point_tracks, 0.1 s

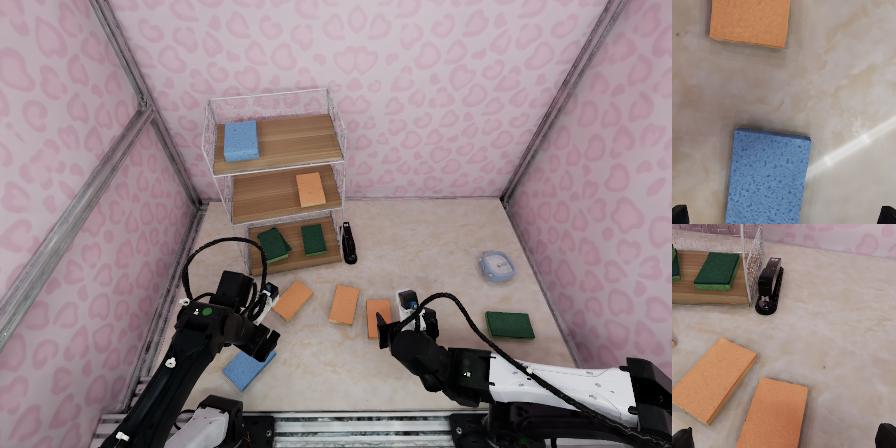R 144 208 769, -21 -40 89, 97 -22 13, 88. L -187 265 782, 16 41 90, 86 40 -33, 91. Camera 894, -1 -64 -77
0: (420.2, 350.8, 0.662)
1: (375.7, 318.7, 0.762)
2: (419.0, 306.8, 0.776)
10: (235.8, 328.9, 0.674)
11: (276.1, 347.4, 0.763)
12: (239.8, 323.6, 0.800)

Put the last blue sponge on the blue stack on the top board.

0: (413.6, 361.1, 0.674)
1: (373.5, 324.5, 0.776)
2: (417.2, 317.0, 0.786)
10: (219.5, 332.8, 0.665)
11: (261.6, 354.7, 0.749)
12: (227.9, 326.8, 0.793)
